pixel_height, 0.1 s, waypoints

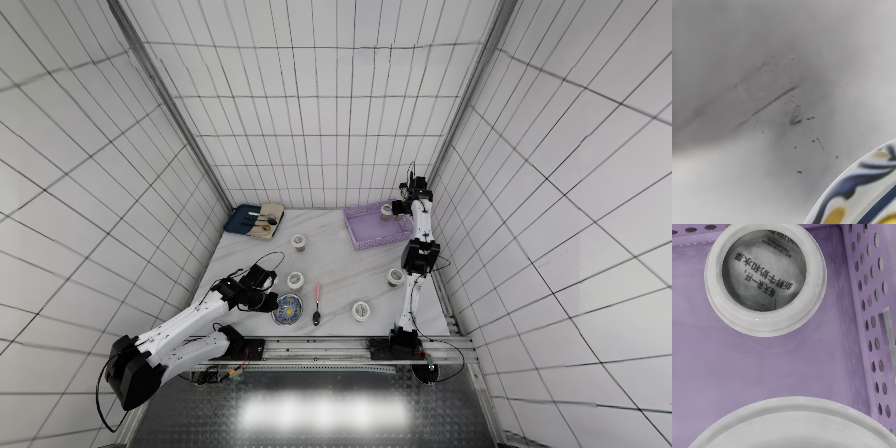R 319 729 701, -7 84 53, 99 1 11, 72. L -244 814 261, 34 94 7, 93 -33 -17, 4. Camera 901, 0 77 64, 100 0 0

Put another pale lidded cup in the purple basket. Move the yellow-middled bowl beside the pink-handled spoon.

R400209179501499500495 L276304094504500496496
